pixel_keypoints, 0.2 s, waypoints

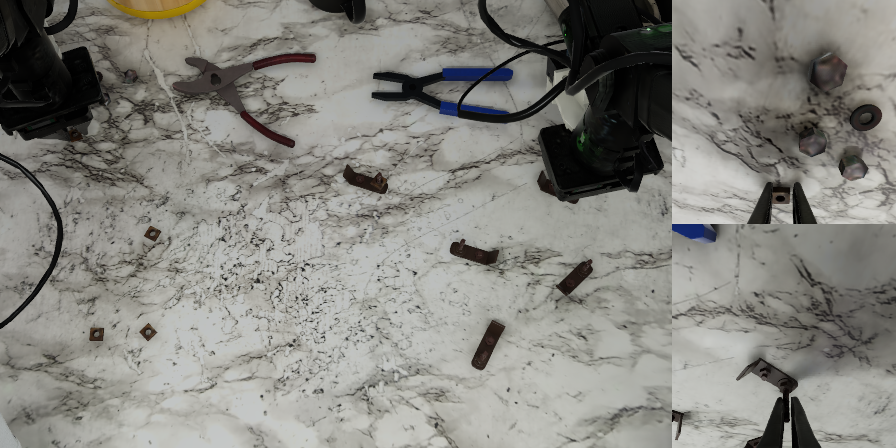R 251 -41 891, 1 35 94, 98 -20 6, 4. L -291 -106 945, 2 36 93, 93 -35 12, 14. Camera 858, -1 -35 -94

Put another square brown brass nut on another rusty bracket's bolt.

R776356486733438487751433487 L201272500246353499229362501
